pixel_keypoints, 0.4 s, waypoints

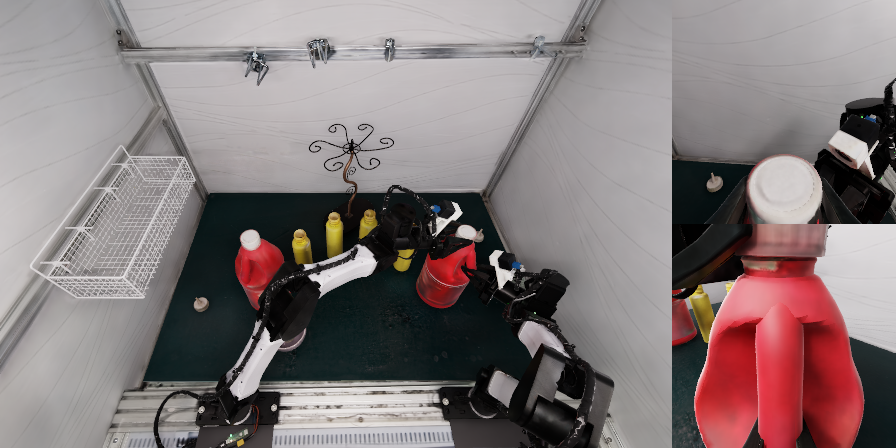R 355 119 805, -68 -48 55, 73 -53 44, 14. L 318 27 743, 100 -6 4, 7 76 -65, 47. Camera 880, 0 -64 -76

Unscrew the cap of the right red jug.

R678603508630569506634562499 L579500539626531504628505495
